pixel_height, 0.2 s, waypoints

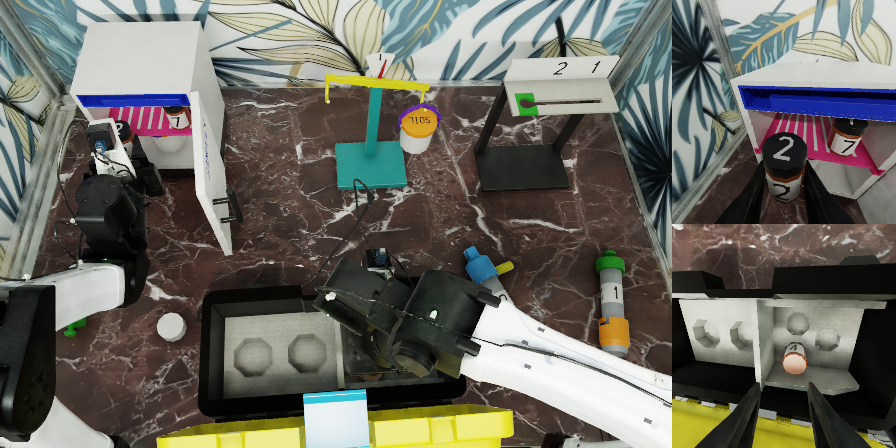R 46 682 160, -17 98 12, 98 16 10, 48. L -335 675 483, -23 10 97, 97 3 22, 37. Camera 843, 0 89 45, 100 0 0

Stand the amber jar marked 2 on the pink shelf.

R375354148502503497499 L124144168500500500490
